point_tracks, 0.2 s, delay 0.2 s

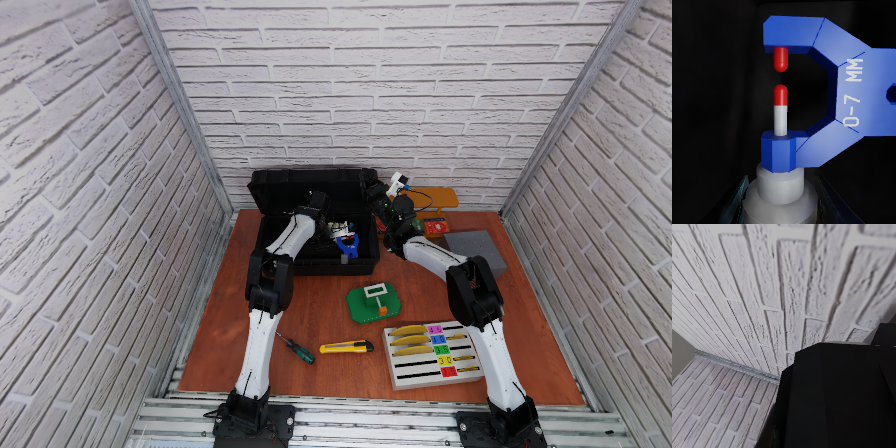R 85 -147 898, -48 -82 32, 0 37 93, 7. L -22 59 1043, 27 32 91, 16 91 -37, 46. Camera 894, -2 -65 -76
0: (383.5, 207.6, 0.859)
1: (363.5, 174.9, 0.886)
2: (362.8, 179.3, 0.910)
10: (319.3, 230.1, 0.934)
11: (331.3, 248.6, 1.030)
12: (328.6, 231.8, 1.055)

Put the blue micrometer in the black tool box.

0: (383.6, 207.6, 0.859)
1: (363.5, 175.0, 0.886)
2: (362.8, 179.3, 0.910)
10: (320.8, 234.4, 0.953)
11: (331.4, 246.6, 1.058)
12: (330.6, 241.6, 1.065)
